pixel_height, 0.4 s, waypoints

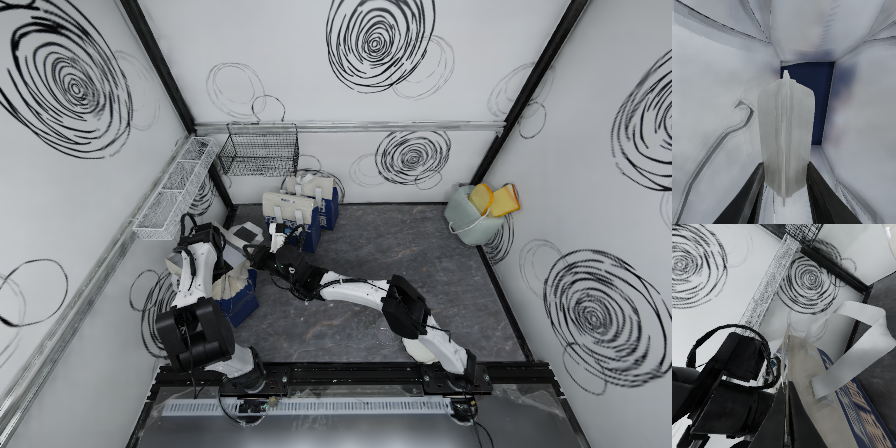R -271 624 426, -87 0 50, 24 88 41, 3. L -381 739 349, -25 97 -7, 57 20 79, 40. Camera 900, 0 77 64, 100 0 0

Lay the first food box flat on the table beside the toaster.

R247248276499501499497 L219289154504500492494
